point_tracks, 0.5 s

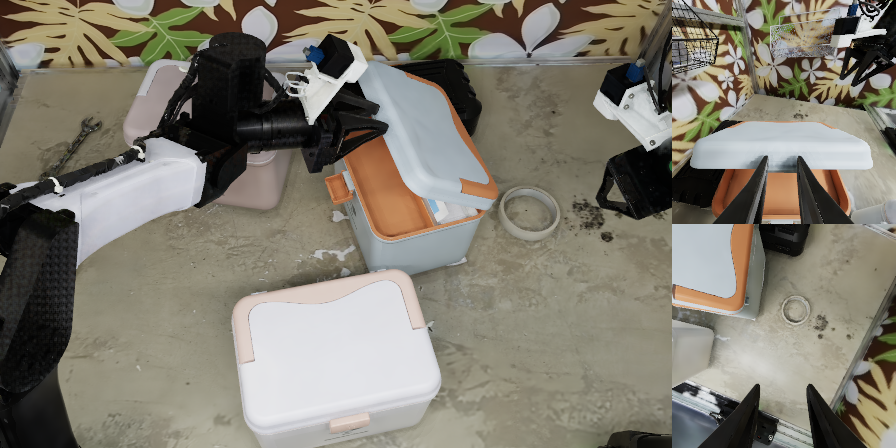R 315 -35 677, -16 23 96, 90 -35 24, 49. L 44 -125 737, 93 -11 36, 30 81 -51, 31. Camera 789, 0 -54 -84
0: (703.6, 154.9, 0.561)
1: (598.2, 203.0, 0.668)
2: (647.7, 181.7, 0.685)
10: (276.3, 125.0, 0.694)
11: (379.7, 135.3, 0.724)
12: (365.9, 104.9, 0.750)

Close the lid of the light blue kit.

0: (703.7, 154.7, 0.561)
1: (598.5, 202.8, 0.668)
2: (647.6, 181.5, 0.685)
10: (259.6, 156.5, 0.730)
11: (359.2, 163.7, 0.758)
12: (348.0, 134.9, 0.782)
